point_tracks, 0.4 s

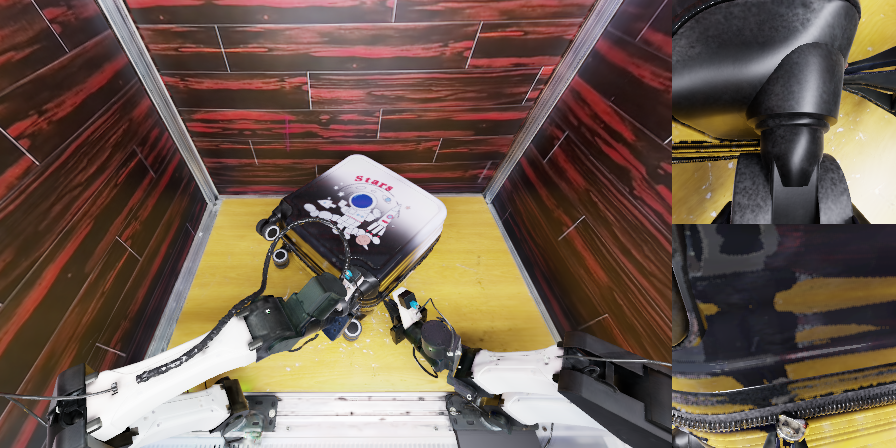R 142 213 711, -50 -46 73, 85 -41 32, 8. L 16 193 624, 47 10 88, 70 56 -44, 54. Camera 797, -1 -63 -78
0: (421.3, 337.6, 0.623)
1: (384.4, 305.8, 0.707)
2: (392.6, 300.5, 0.716)
10: (315.3, 316.0, 0.519)
11: (354.3, 316.7, 0.608)
12: (331.9, 294.8, 0.640)

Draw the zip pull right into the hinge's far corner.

0: (439.9, 315.8, 0.651)
1: (396.2, 294.9, 0.722)
2: (401.2, 289.0, 0.733)
10: (315.3, 316.0, 0.519)
11: (347.9, 310.5, 0.617)
12: (337.9, 300.7, 0.631)
